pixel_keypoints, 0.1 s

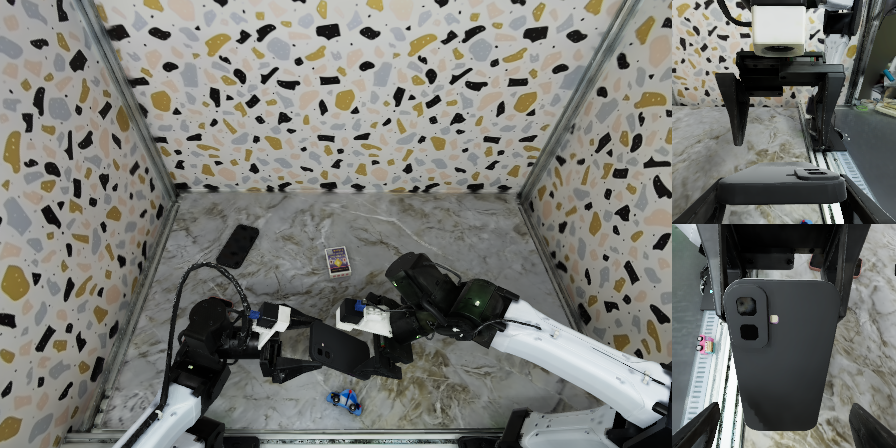R 44 218 678, -69 48 53, 0 -74 67, 92. L -39 212 669, 100 2 3, 1 73 -68, 74. Camera 889, 1 -65 -76

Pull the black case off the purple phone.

R569648506519731502516639508 L412676500478712505479644496
